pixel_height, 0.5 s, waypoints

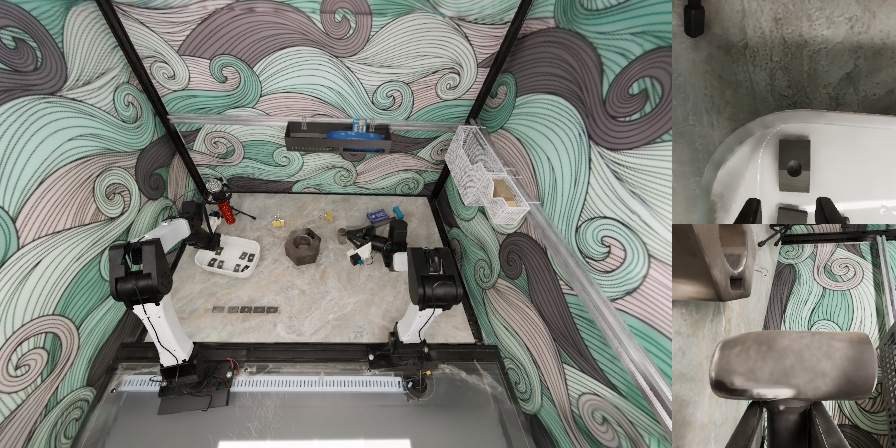R 74 727 540, -87 19 45, -14 -98 14, 20. L -460 823 549, -3 95 32, 99 8 -14, 30. Camera 882, 2 77 63, 100 -3 0

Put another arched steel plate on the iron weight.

R350235156500500500480 L215249043497499501499
